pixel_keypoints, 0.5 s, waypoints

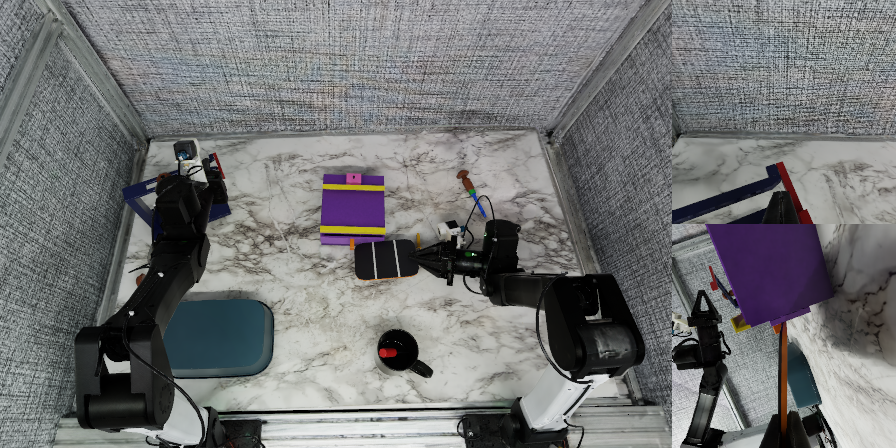R 177 73 898, -95 -9 29, 14 71 69, 4. L -274 -126 846, -4 -75 66, 100 -4 1, 0. Camera 914, 0 -44 -90

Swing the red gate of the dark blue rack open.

R644540486587521487587529483 L360473500376411500367412500
